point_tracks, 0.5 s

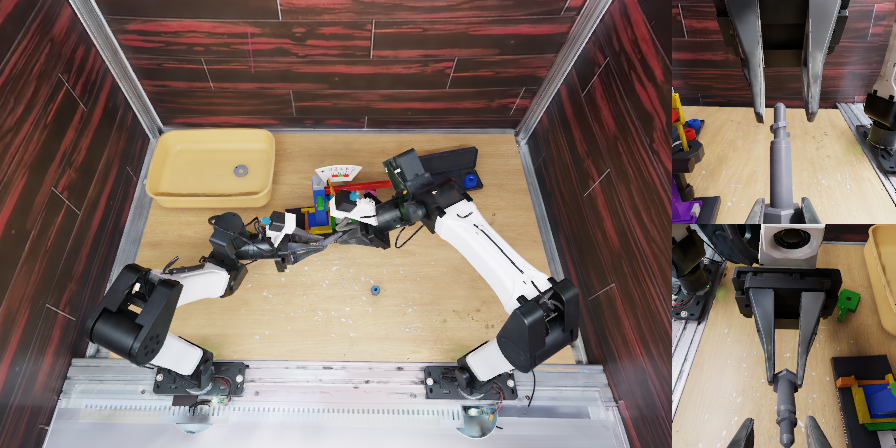R 14 21 825, -81 33 48, -6 -86 51, 29. L -39 42 864, 100 -4 1, 4 86 -51, 20. Camera 981, -1 -49 -87
0: (394.6, 213.9, 0.767)
1: (343.6, 244.7, 0.812)
2: (342.1, 224.0, 0.837)
10: (262.0, 246.2, 0.863)
11: (318.2, 252.1, 0.854)
12: (317.8, 235.4, 0.874)

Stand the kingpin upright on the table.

0: (384.5, 217.6, 0.784)
1: (335.6, 247.3, 0.832)
2: (334.7, 227.4, 0.856)
10: (262.0, 246.2, 0.863)
11: (318.1, 247.9, 0.859)
12: (317.9, 239.6, 0.870)
